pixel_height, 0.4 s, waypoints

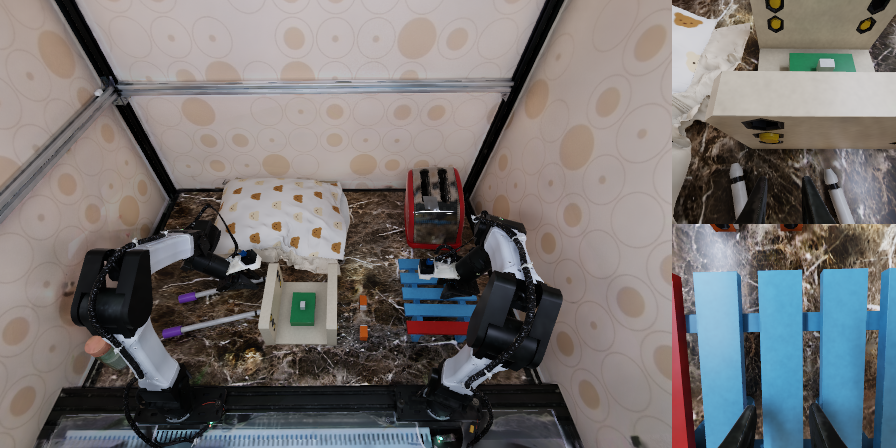R 284 739 400, -34 94 0, 4 1 100, 39. L -228 783 444, 74 67 -2, -2 -1 -100, 23. Camera 866, 0 76 64, 100 0 0

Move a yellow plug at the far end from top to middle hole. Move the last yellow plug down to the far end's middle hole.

R439294102501498500501 L264282088499500490499
